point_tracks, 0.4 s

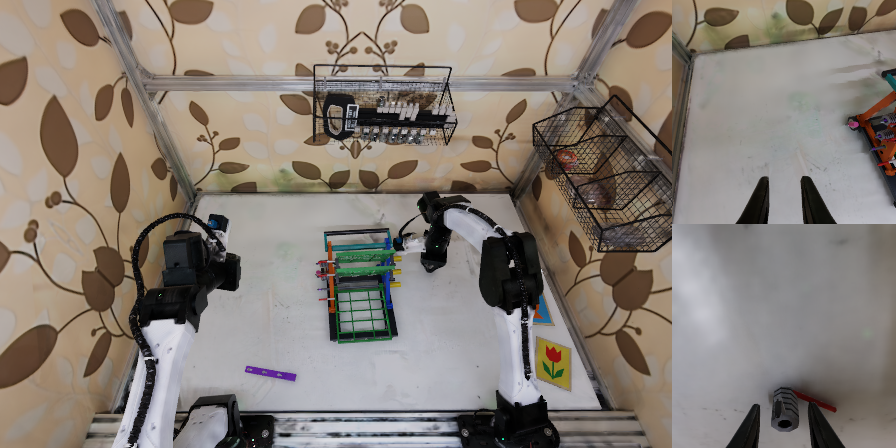R 276 119 1032, 2 65 76, 22 -75 63, 33. L -232 80 773, 13 -18 97, 99 13 -11, 22. Camera 898, 0 -63 -77
0: (437.5, 239.3, 0.941)
1: (428.9, 271.7, 1.015)
2: (429.8, 257.0, 1.049)
10: (204.2, 278.1, 0.656)
11: (240.3, 261.3, 0.771)
12: (222.2, 258.6, 0.775)

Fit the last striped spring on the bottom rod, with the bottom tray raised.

0: (437.2, 239.1, 0.940)
1: (428.8, 270.8, 1.016)
2: (429.6, 257.2, 1.047)
10: (204.3, 278.2, 0.656)
11: (240.2, 261.4, 0.771)
12: (222.3, 258.7, 0.775)
